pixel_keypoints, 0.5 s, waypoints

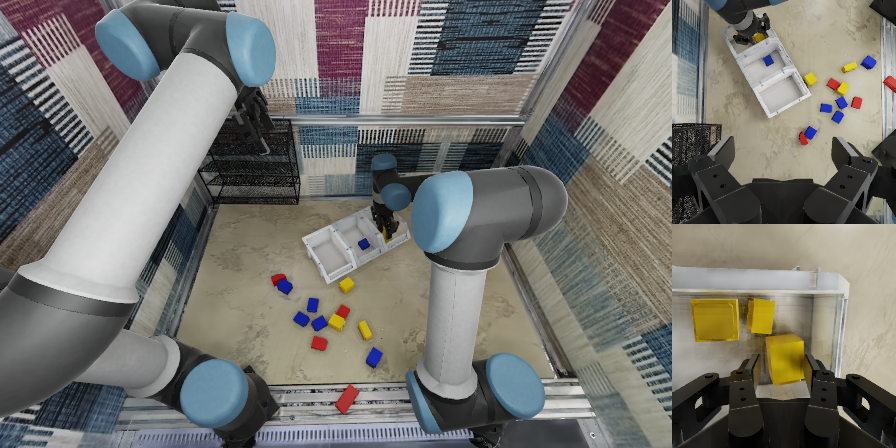R 180 29 1055, 12 76 64, 51 51 -70, 40. L -152 -189 626, 28 60 75, 2 77 -63, 85. Camera 884, -1 -63 -77

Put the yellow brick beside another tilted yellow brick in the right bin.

R550457418545494422555504429 L402294500
